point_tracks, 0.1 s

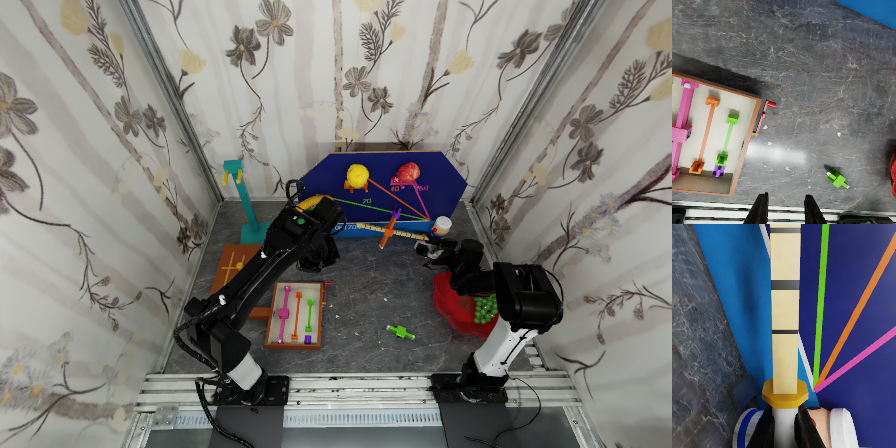R 341 56 997, -36 -52 78, 30 -85 -42, 14. L -33 110 767, 16 43 89, 93 -36 0, 25. Camera 912, 1 -63 -78
0: (452.0, 259.5, 0.904)
1: (427.2, 243.0, 1.004)
2: (431.4, 235.4, 0.990)
10: (314.1, 248.2, 0.660)
11: (331.5, 260.2, 0.767)
12: (316.7, 265.9, 0.767)

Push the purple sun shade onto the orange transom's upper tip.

0: (451.8, 258.3, 0.908)
1: (427.4, 240.3, 1.004)
2: (429.8, 235.8, 0.995)
10: (314.1, 248.2, 0.660)
11: (331.5, 260.2, 0.767)
12: (316.7, 266.0, 0.767)
